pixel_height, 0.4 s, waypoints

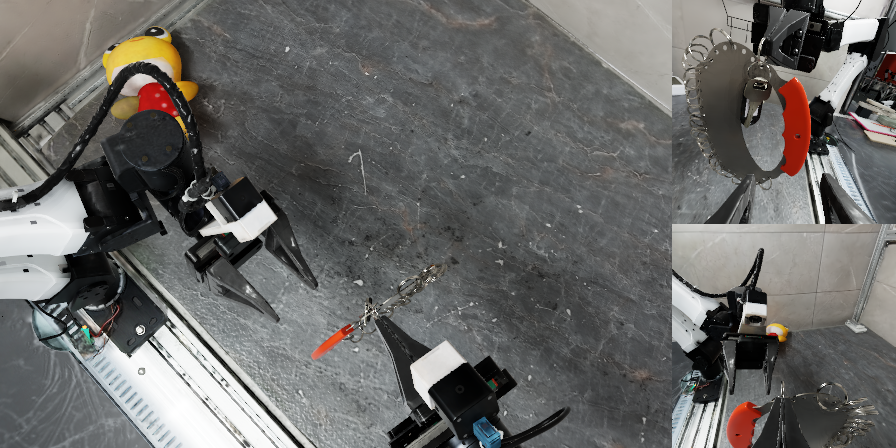R 45 453 29, -56 15 81, 82 1 57, 1. L -48 534 74, 71 1 -71, -69 -22 -69, 49. Camera 750, 0 97 26, 100 0 0

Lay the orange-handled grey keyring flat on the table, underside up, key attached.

R390335287500498500499 L278297201494499504501
